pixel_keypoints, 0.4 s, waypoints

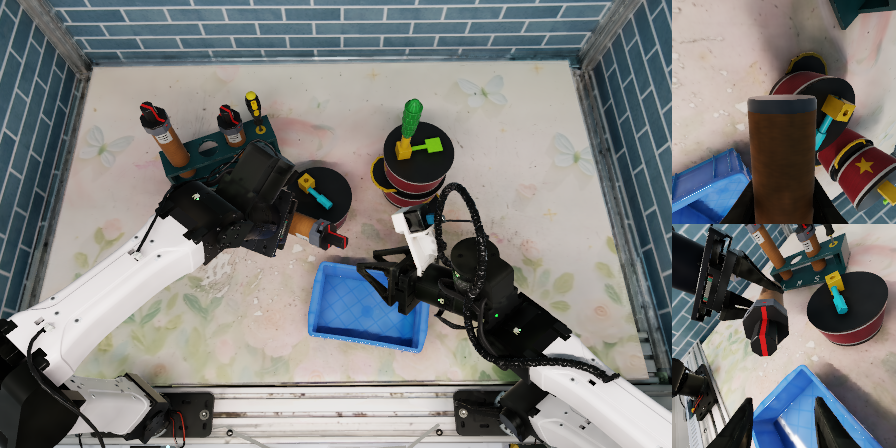R 56 60 706, -80 -25 54, 60 -37 71, 43. L -84 -7 760, 27 0 96, 31 -95 -8, 37. Camera 845, -1 -37 -93

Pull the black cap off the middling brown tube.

R607588486522559477542532474 L419492502454475502446514501
